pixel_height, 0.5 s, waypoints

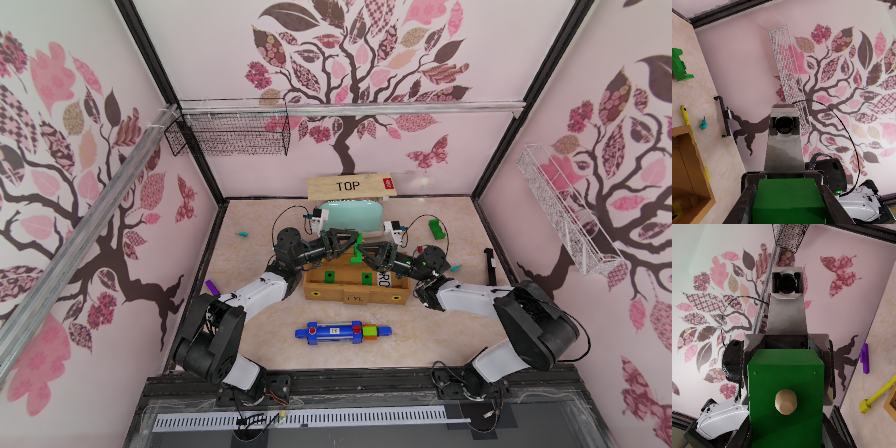R 62 624 420, -94 -16 28, -7 95 30, 36. L 42 612 453, 94 -4 34, 6 -95 -29, 36. Camera 888, -1 77 64, 100 1 0

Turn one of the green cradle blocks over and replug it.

R361250265500500500513 L353238277500500500490
